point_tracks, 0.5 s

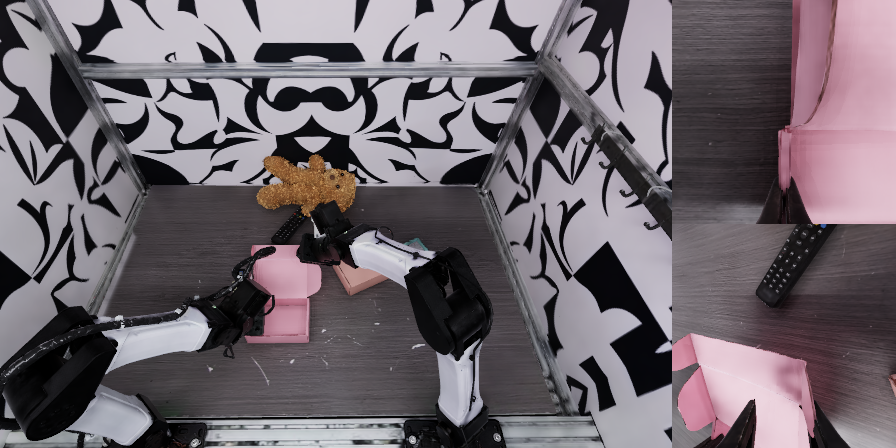R -76 76 928, -51 18 84, 86 17 48, 37. L -216 228 895, -3 13 99, 100 0 3, 4. Camera 878, 1 -63 -78
0: (329.5, 247.7, 0.827)
1: (296.4, 252.2, 0.915)
2: (316.2, 255.1, 0.942)
10: (237.2, 322.8, 0.776)
11: (253.8, 315.9, 0.896)
12: (243.9, 315.9, 0.895)

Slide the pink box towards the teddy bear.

0: (317.1, 246.9, 0.819)
1: (297.2, 253.9, 0.926)
2: (318.6, 255.5, 0.939)
10: (237.3, 324.3, 0.780)
11: (252.5, 318.6, 0.899)
12: (244.4, 318.5, 0.898)
